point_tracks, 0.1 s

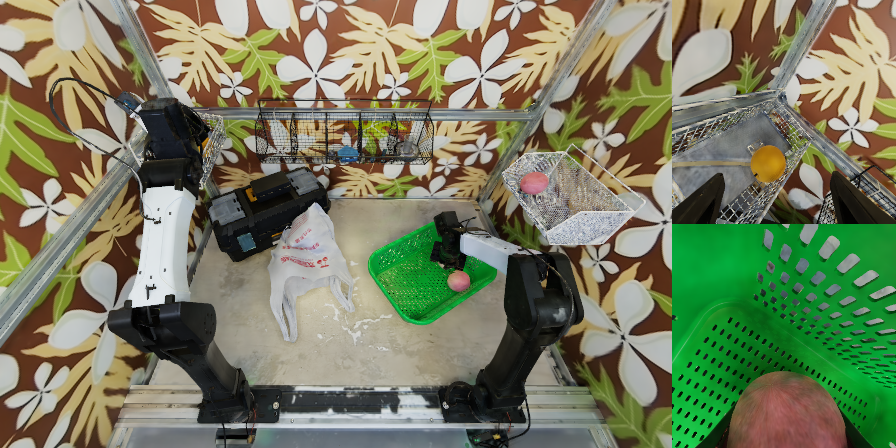R 386 128 884, 30 36 88, 88 24 -40, 55. L -378 -225 597, -51 -57 65, 72 -69 -4, 76. Camera 802, 0 -63 -77
0: (449.8, 251.8, 0.778)
1: (435.4, 257.6, 0.899)
2: (458.2, 264.0, 0.869)
10: (182.0, 147.4, 0.520)
11: (190.2, 114.0, 0.595)
12: (162.1, 142.9, 0.600)

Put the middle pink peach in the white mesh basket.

0: (454.9, 241.4, 0.730)
1: (446.1, 249.4, 0.844)
2: (456.8, 252.8, 0.830)
10: (181.9, 147.4, 0.520)
11: (190.1, 114.0, 0.595)
12: (162.1, 143.0, 0.599)
